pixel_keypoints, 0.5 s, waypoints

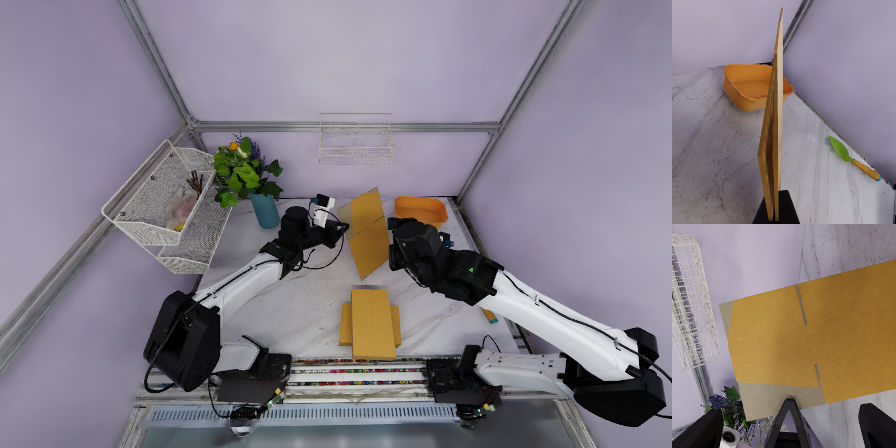R 154 29 605, -17 -36 92, 12 92 38, 78. L 28 7 694, 81 -25 52, 57 22 -79, 2. Camera 798, 1 -63 -78

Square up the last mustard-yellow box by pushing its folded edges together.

R569533471543486495549542474 L467520489505513486503509473
